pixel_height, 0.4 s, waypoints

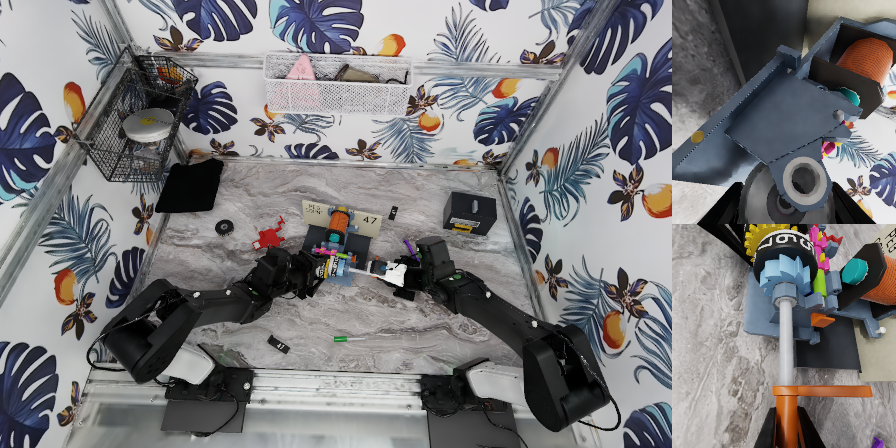R 140 832 403, -62 68 39, 22 -33 92, 14. L -20 836 427, 71 46 54, 12 -83 55, 56. Camera 936, 2 83 56, 100 -2 0

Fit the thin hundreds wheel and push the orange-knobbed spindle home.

R383276104500501499486 L322267100501499501486
